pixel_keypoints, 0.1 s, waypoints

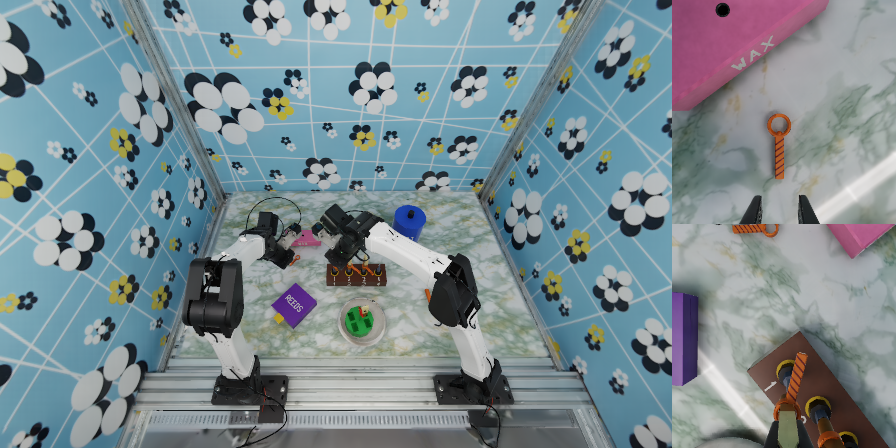R 0 114 872, -26 43 86, 62 -61 49, 8. L -169 121 965, 25 32 92, 80 46 -38, 21. Camera 884, -1 -62 -78

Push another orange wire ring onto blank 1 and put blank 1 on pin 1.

R512526473498550479503544474 L437540500458557499447546502
